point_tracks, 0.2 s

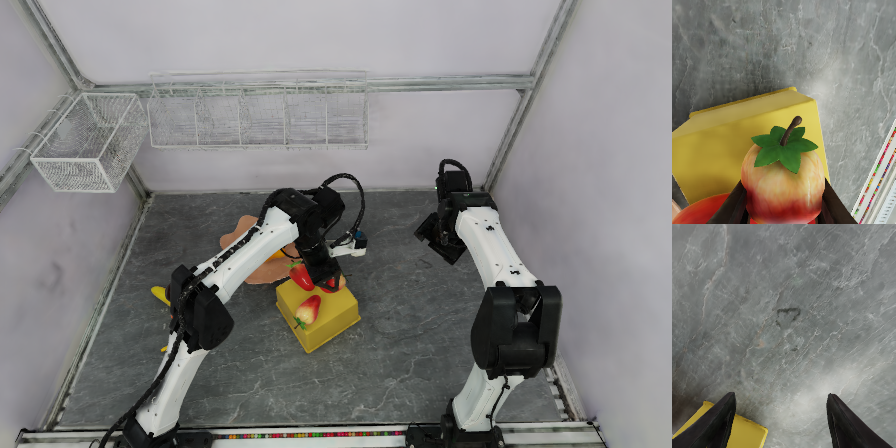R 242 56 891, 0 36 93, 75 62 -24, 66. L -14 131 851, 31 69 66, 34 57 -75, 41. Camera 892, -1 -63 -77
0: (448.9, 230.0, 0.779)
1: (420.7, 235.9, 0.901)
2: (449.3, 258.2, 0.881)
10: (312.1, 246.8, 0.772)
11: (334.4, 289.2, 0.828)
12: (326.0, 271.4, 0.873)

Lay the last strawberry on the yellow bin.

0: (448.9, 230.0, 0.779)
1: (420.7, 235.9, 0.902)
2: (449.3, 258.2, 0.881)
10: (312.3, 250.9, 0.781)
11: (334.3, 291.6, 0.839)
12: (326.6, 275.1, 0.881)
